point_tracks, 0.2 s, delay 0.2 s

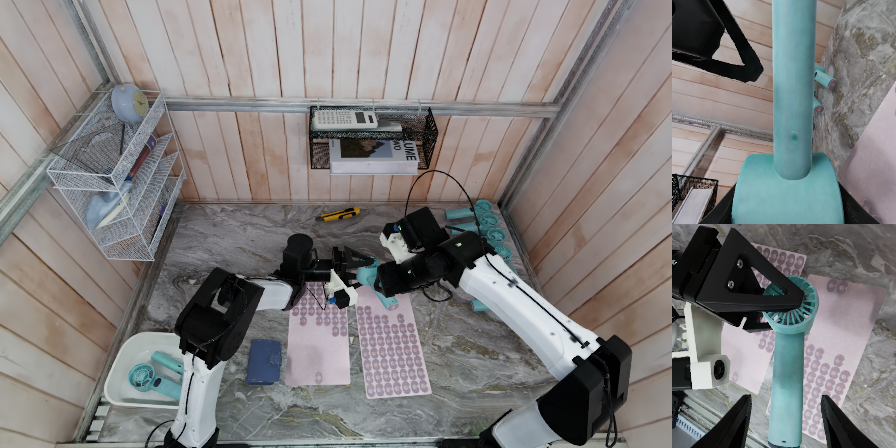R 118 133 788, -37 36 85, 89 -11 44, 57. L 79 115 873, 99 2 10, -7 84 54, 53. Camera 896, 3 -64 -76
0: (419.4, 269.9, 0.685)
1: (374.0, 286.7, 0.771)
2: (402.4, 280.3, 0.804)
10: (319.4, 270.3, 0.861)
11: (366.0, 281.4, 0.893)
12: (369.5, 259.1, 0.853)

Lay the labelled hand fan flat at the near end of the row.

0: (414.8, 272.3, 0.686)
1: (370.6, 285.2, 0.777)
2: (399.9, 279.4, 0.808)
10: (318.6, 272.0, 0.867)
11: (365.5, 278.6, 0.888)
12: (367.4, 269.0, 0.871)
